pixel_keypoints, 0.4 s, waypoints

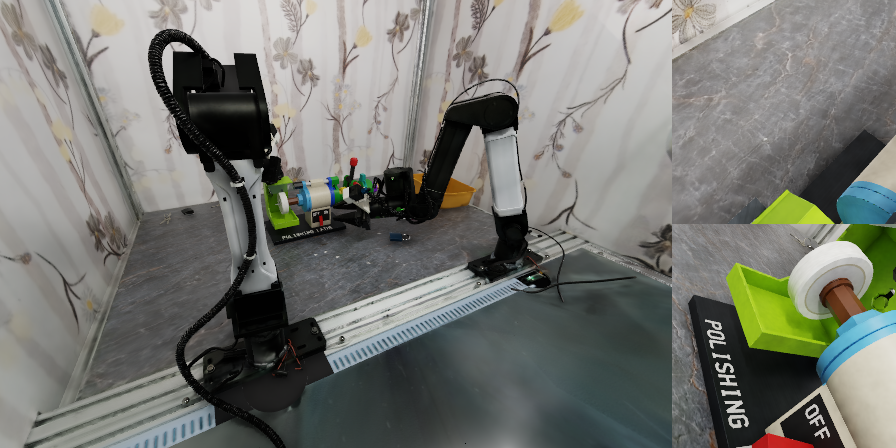R 5 -33 774, -97 10 24, 1 -92 40, 33. L -168 -141 774, 30 3 95, 94 17 -30, 22. Camera 430, 0 -88 -48

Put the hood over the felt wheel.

R544476500502497498502469502 L417412507444428510438426501
